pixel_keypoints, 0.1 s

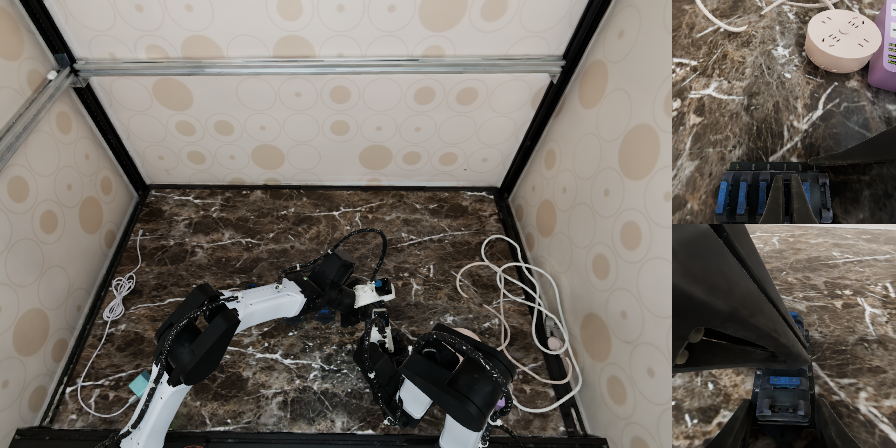R 98 260 947, -1 -41 91, 100 -4 0, 46. L 98 214 946, 77 39 50, 1 78 -63, 4. Camera 929, -1 -62 -79

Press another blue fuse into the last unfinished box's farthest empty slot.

R548722504531672508555669506 L497621515534649518533639514
